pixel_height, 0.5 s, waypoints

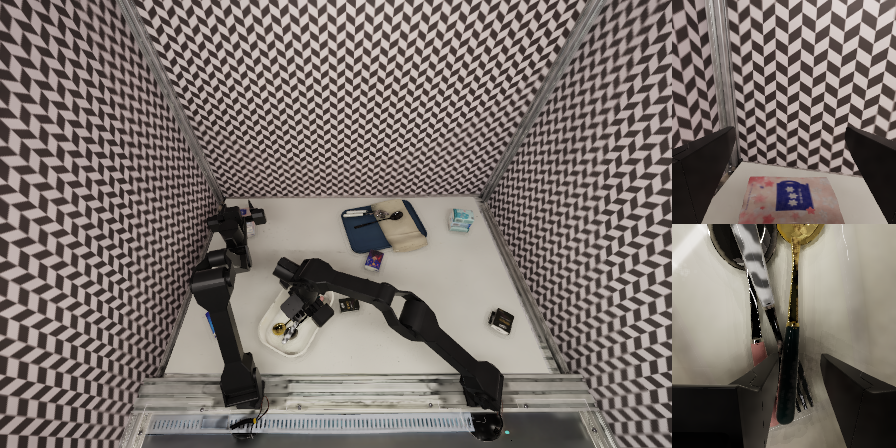R -111 844 353, -21 97 8, -69 -21 69, 30. L -360 718 671, -22 -7 97, 98 0 22, 79. Camera 878, -1 78 63, 100 1 0

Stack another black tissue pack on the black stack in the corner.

R304302052500500500501 L237205160500500500501
